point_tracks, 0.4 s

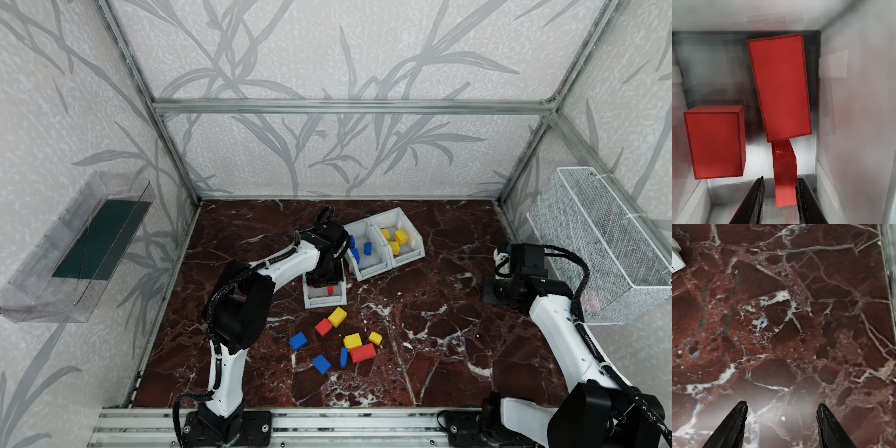R 408 175 850, 8 19 98, 99 13 -10, 51. L -23 173 963, 11 48 87, 99 -15 -4, 23. Camera 904, 0 -63 -78
0: (512.7, 291.7, 0.732)
1: (477.8, 288.8, 0.854)
2: (505.8, 292.9, 0.846)
10: (322.3, 267.4, 0.859)
11: (335.3, 281.0, 0.962)
12: (320.9, 283.1, 0.964)

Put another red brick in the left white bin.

0: (512.7, 291.7, 0.732)
1: (477.9, 288.8, 0.854)
2: (505.7, 292.9, 0.846)
10: (311.9, 286.4, 0.759)
11: (331.0, 298.3, 0.861)
12: (316.9, 292.5, 0.875)
